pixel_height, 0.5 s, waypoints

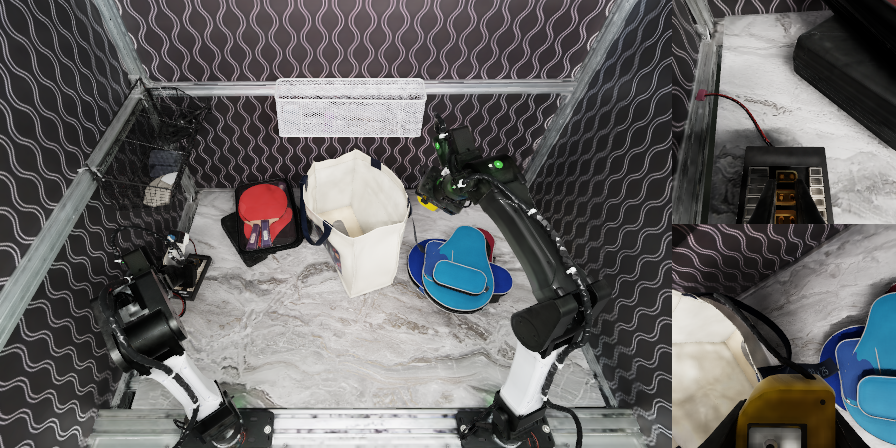R 221 593 574, -10 80 59, 86 36 -35, 53. L -407 826 535, 15 61 78, 99 -3 -16, 15. Camera 892, 0 77 63, 100 0 0

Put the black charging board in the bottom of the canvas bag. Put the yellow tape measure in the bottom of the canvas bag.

R369196240498456501490 L193263066500500500485
